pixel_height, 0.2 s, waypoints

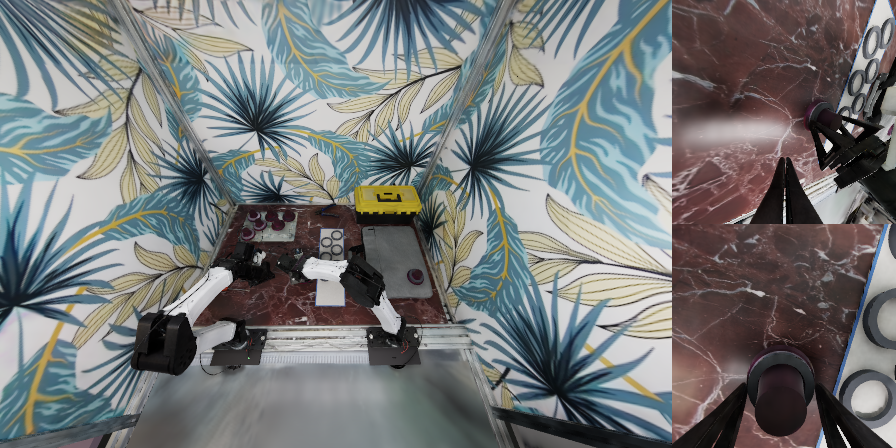R -139 860 365, -8 93 36, 96 -2 26, 69. L -267 804 334, 44 87 23, 84 -49 23, 0. Camera 888, 1 79 62, 100 -2 0

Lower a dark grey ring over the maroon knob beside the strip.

R304274038500500500512 L273276082501499500500
